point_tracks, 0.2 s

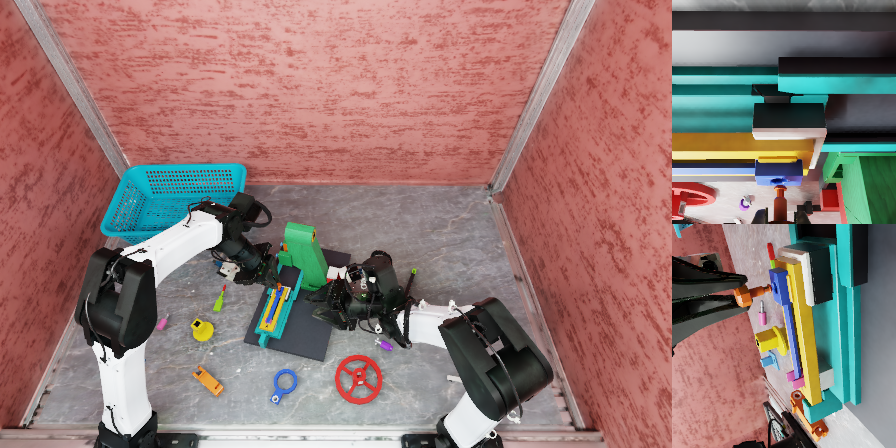R -49 183 854, -91 11 40, 34 76 56, 44. L -147 140 908, 48 64 60, 24 -75 61, 13. Camera 882, 1 -63 -78
0: (364.5, 304.3, 0.805)
1: (308.6, 296.4, 0.836)
2: (319.2, 314.7, 0.871)
10: (242.4, 253.0, 0.835)
11: (276.3, 277.2, 0.918)
12: (271.7, 288.9, 0.898)

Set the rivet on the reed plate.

0: (364.4, 304.4, 0.805)
1: (308.5, 296.6, 0.836)
2: (319.1, 314.8, 0.871)
10: (242.8, 253.6, 0.837)
11: (276.4, 278.4, 0.918)
12: (272.3, 288.8, 0.900)
